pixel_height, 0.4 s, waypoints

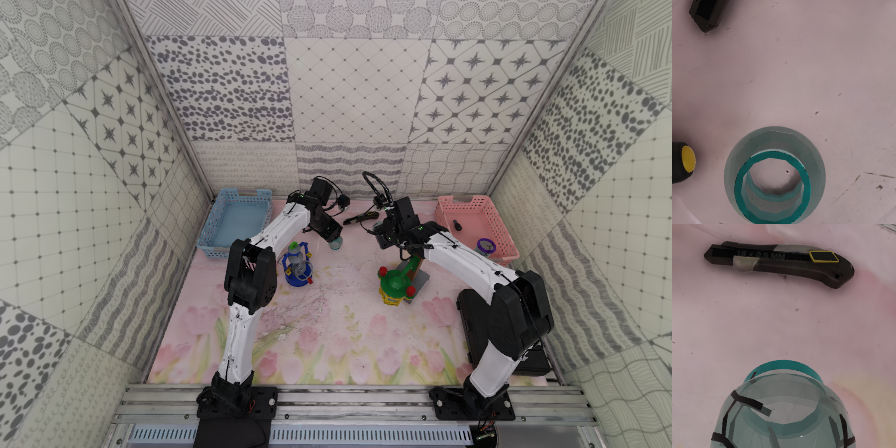R 160 710 555, -14 73 67, 91 -16 37, 34. L -7 775 600, 33 89 32, 69 1 -73, 53. Camera 886, 1 77 63, 100 -1 0

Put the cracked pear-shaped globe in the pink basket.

R401224186497507498495 L331230114500498499501
